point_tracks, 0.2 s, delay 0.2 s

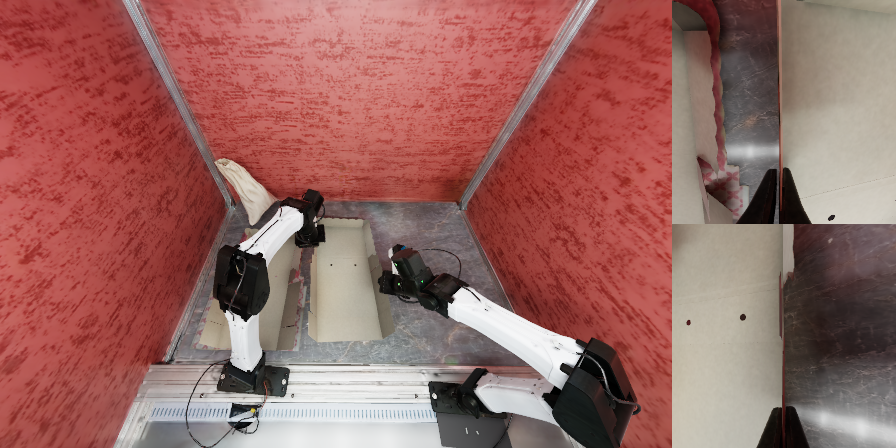R 148 185 719, -37 14 92, 91 23 34, 2. L -77 78 819, 12 49 86, 99 -13 -6, 2. Camera 800, 1 -63 -77
0: (406.3, 285.3, 0.609)
1: (378.9, 280.7, 0.715)
2: (384.6, 281.7, 0.723)
10: (307.5, 229.7, 0.715)
11: (318.0, 244.7, 0.818)
12: (312.2, 245.4, 0.819)

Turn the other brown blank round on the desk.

0: (431.0, 285.9, 0.618)
1: (399.5, 280.4, 0.723)
2: (404.3, 281.0, 0.731)
10: (328.1, 233.9, 0.729)
11: (334.1, 247.6, 0.834)
12: (328.8, 248.3, 0.834)
